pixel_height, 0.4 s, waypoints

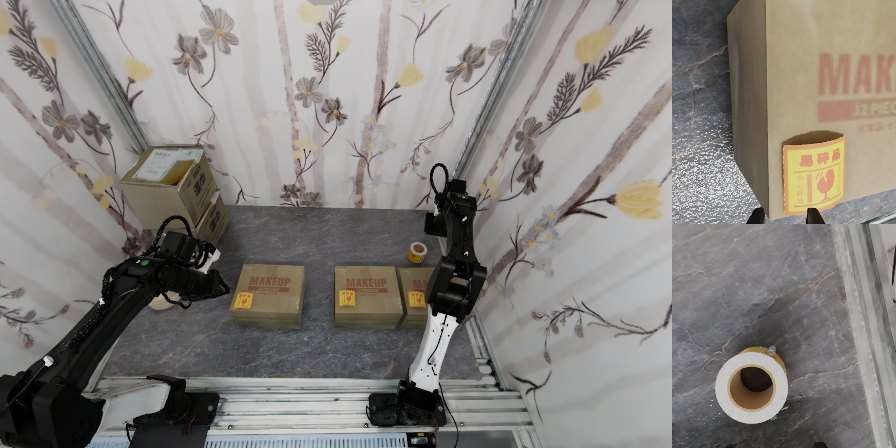R 369 718 612, 8 92 38, 98 0 -20, 33. L -296 703 365, 40 88 27, 91 -40 -2, 19. Camera 883, 2 75 67, 100 -3 0

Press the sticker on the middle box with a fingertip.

R425237168490504508467 L226291181500512511481
